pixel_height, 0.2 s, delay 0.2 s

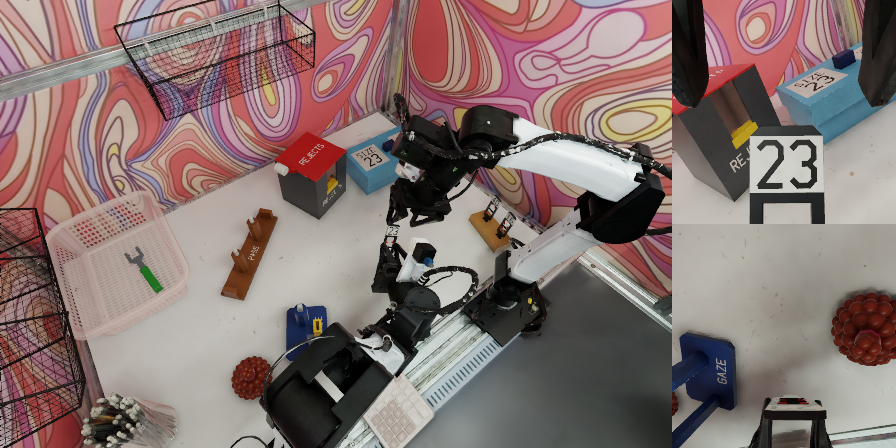R 128 568 414, -35 94 1, 93 34 12, 50. L 110 632 384, -13 3 99, 93 34 12, 27. Camera 805, -1 81 58, 100 1 0

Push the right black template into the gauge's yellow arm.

R402220237500500500501 L390248173500499500473
